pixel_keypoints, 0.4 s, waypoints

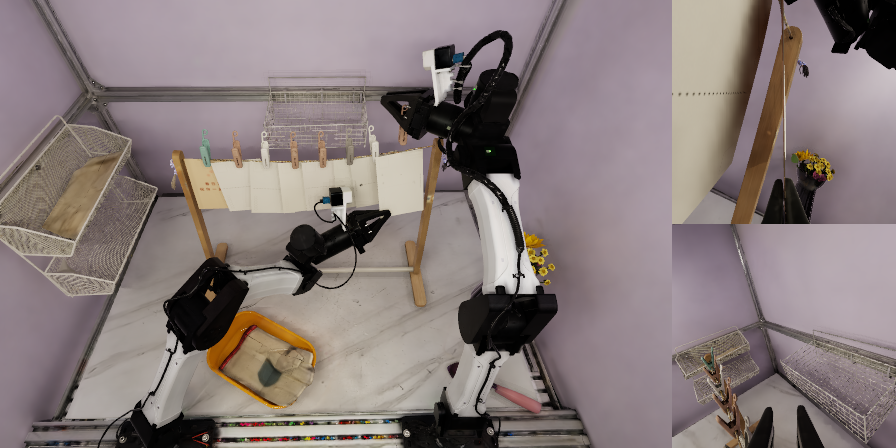R 102 -234 651, -84 -44 32, 52 -50 69, 16. L 108 -21 770, 88 -47 -9, 17 49 -85, 0. Camera 888, 1 -63 -77

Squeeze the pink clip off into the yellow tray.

R628377422559351443566342436 L500565477549531478546522487
